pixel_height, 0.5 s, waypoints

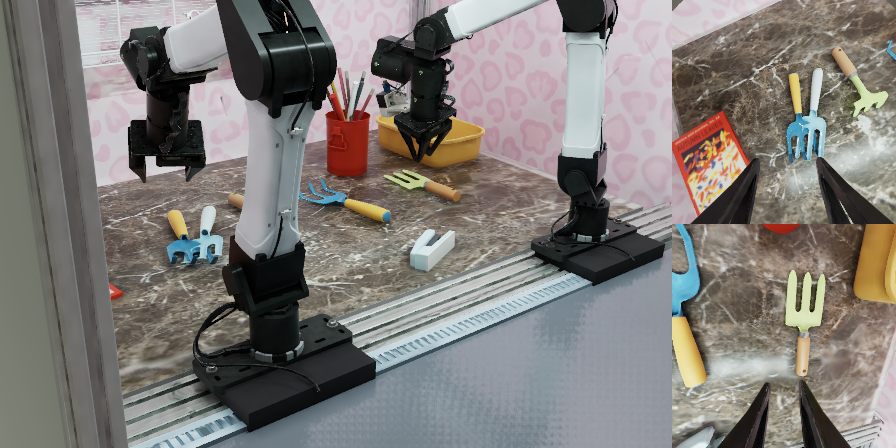R 167 458 1399, 3 94 33, 75 -23 61, 31. L -256 408 1129, -18 84 52, 97 6 24, 58. Camera 562, 0 40 92, 100 -1 0

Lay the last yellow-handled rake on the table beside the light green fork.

R451121111489494518499 L166173154500500500499
